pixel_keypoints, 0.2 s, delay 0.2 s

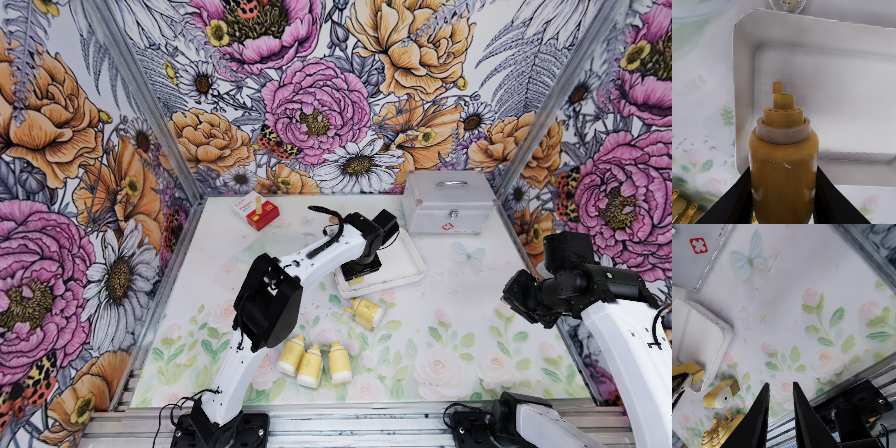R 389 174 648, -1 34 94, 71 66 -23, 25. L 56 134 820, -5 46 89, 94 -28 19, 48. Camera 798, 0 -65 -76

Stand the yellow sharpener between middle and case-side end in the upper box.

R710607500664603501683629499 L525555519527574513510581516
